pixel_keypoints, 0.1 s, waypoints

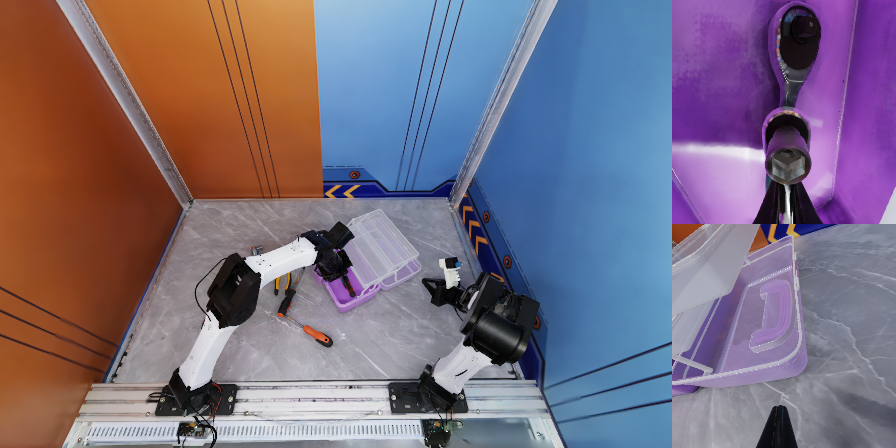R 298 192 929, -57 -25 78, 81 -6 58, 0. L 22 170 959, 33 48 81, 86 -52 -4, 10. Camera 883, 0 -65 -76

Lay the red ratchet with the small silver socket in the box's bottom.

R621606454580588452595582478 L494553496511569496501579497
